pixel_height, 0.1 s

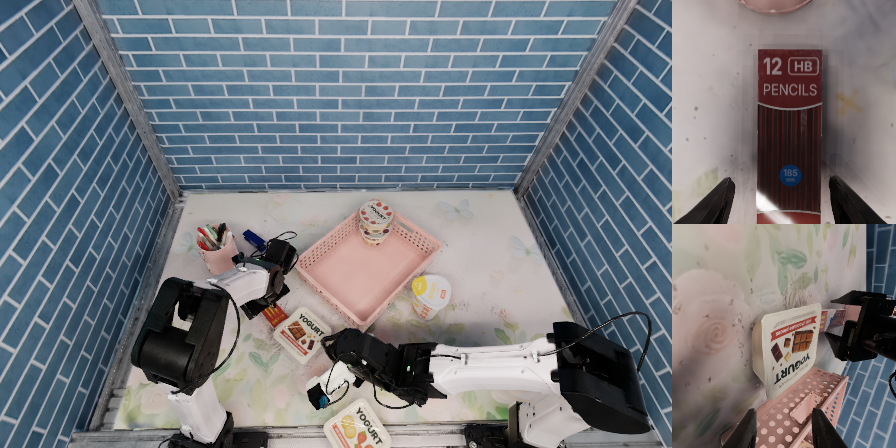R -2 769 292, -57 66 50, -50 -75 42, 38. L -188 846 450, -30 90 31, 74 2 67, 70. Camera 874, 1 77 64, 100 -1 0

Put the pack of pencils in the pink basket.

R331348105500500500499 L261298020502501499501
